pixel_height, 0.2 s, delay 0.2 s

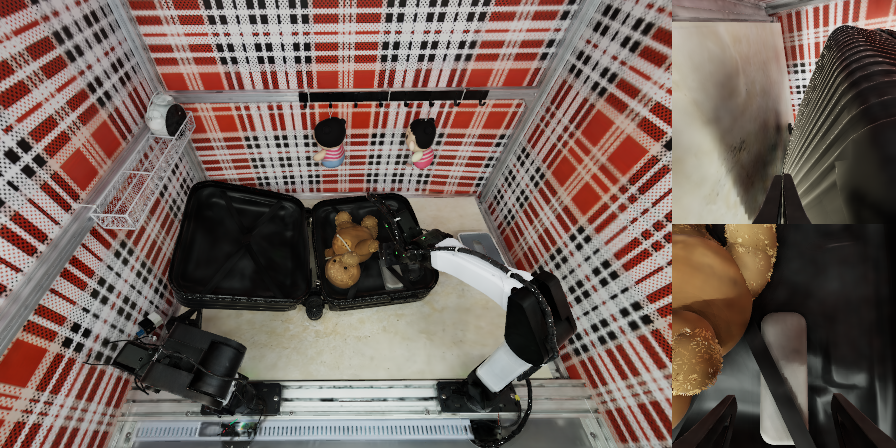R 175 739 487, -6 86 50, 99 0 13, 72. L -395 765 325, 10 23 97, 16 -97 21, 0. Camera 878, -1 77 64, 100 1 0

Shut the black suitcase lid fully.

R396244200514488502486 L201304132513508498501
